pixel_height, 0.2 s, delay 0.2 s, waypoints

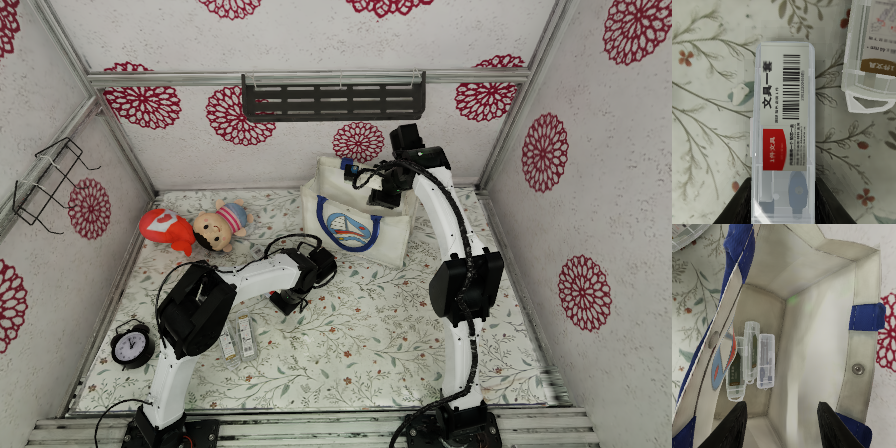R 88 646 631, -41 80 44, 16 -41 90, 52. L -147 876 448, -34 91 24, 59 1 81, 40. Camera 892, -1 77 63, 100 1 0

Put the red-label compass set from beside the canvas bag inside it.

R383200302535477493499 L285291078487523492460
